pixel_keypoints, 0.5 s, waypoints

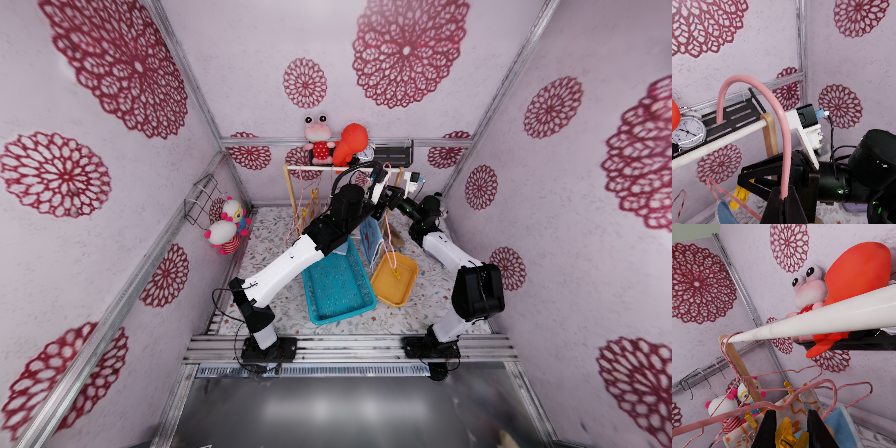R 172 -138 748, -75 -63 21, 50 -32 81, 20. L 144 -104 598, 66 -56 49, 74 58 -34, 4. Camera 891, 0 -63 -77

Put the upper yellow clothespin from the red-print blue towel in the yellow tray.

R585492477555470509557467495 L523480502550451505545448500
